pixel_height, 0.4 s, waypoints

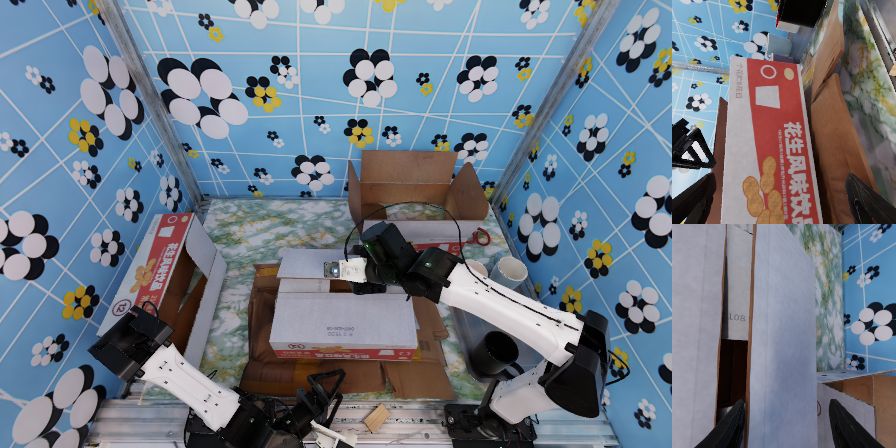R 46 638 401, -48 72 50, 1 -57 82, 59. L 11 746 165, 75 20 63, -4 96 -27, 92. Camera 886, 1 76 64, 100 -1 0

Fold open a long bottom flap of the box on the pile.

R354267249501501500501 L338387140500500500501
